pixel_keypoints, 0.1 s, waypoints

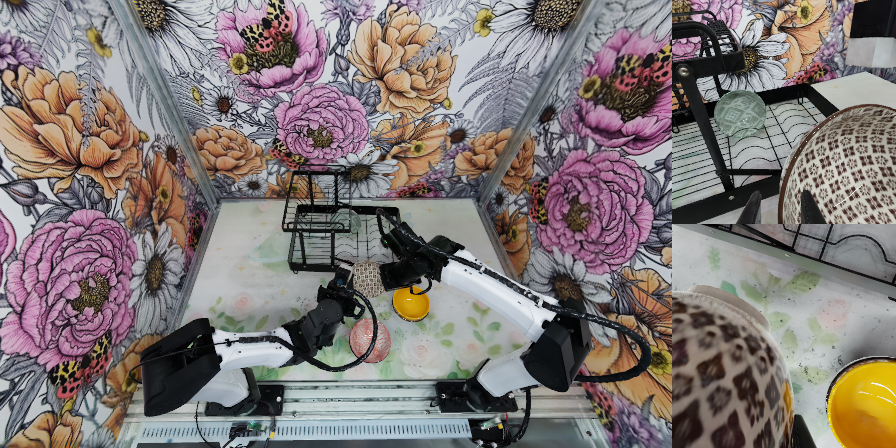R 142 164 799, -28 42 86, 93 -8 34, 7. L 30 146 782, 35 -61 71, 93 32 -18, 20. Camera 892, 0 -64 -77

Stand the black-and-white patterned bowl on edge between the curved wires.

R571569499547587501554586497 L495634496519585495502575497
